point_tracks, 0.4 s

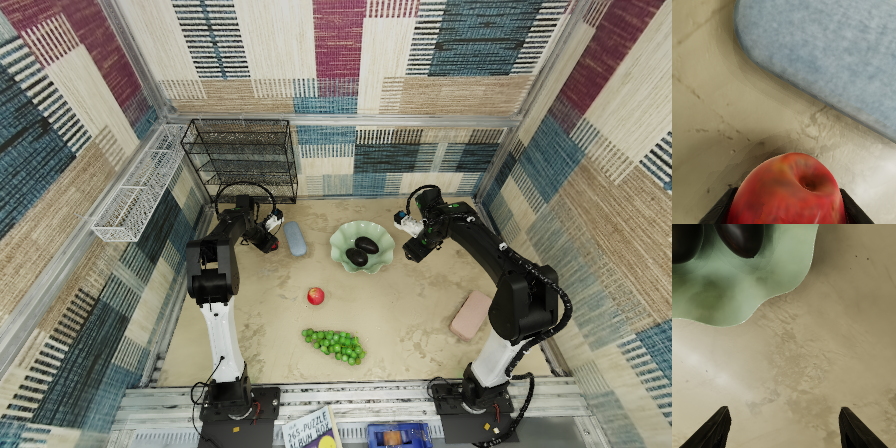R 252 81 890, -10 42 90, 75 -57 34, 66. L -244 71 1042, 26 35 90, 77 49 -42, 56. Camera 882, 0 -63 -77
0: (431.4, 235.1, 0.782)
1: (407.0, 258.1, 0.876)
2: (424.8, 241.7, 0.905)
10: (252.6, 232.6, 0.934)
11: (276.8, 248.7, 1.026)
12: (262.9, 237.9, 1.058)

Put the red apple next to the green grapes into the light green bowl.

0: (431.4, 235.1, 0.782)
1: (406.9, 258.1, 0.876)
2: (424.8, 241.6, 0.905)
10: (251.5, 226.2, 0.893)
11: (276.2, 241.8, 0.988)
12: (263.6, 232.8, 1.015)
